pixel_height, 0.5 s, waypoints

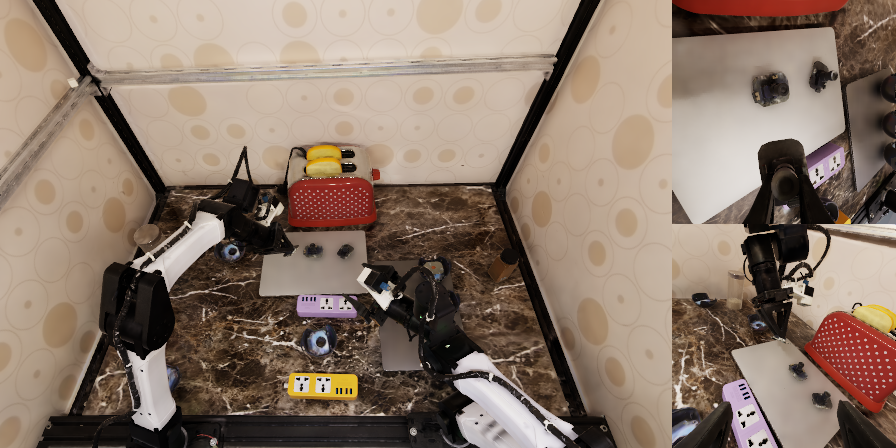R 24 693 374, -77 14 62, 58 -26 77, 76. L -157 774 521, 56 81 16, 82 -52 -22, 18. Camera 903, -3 79 61, 100 3 0

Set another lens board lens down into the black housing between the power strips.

R340281224525515501499 L291253199458499461486
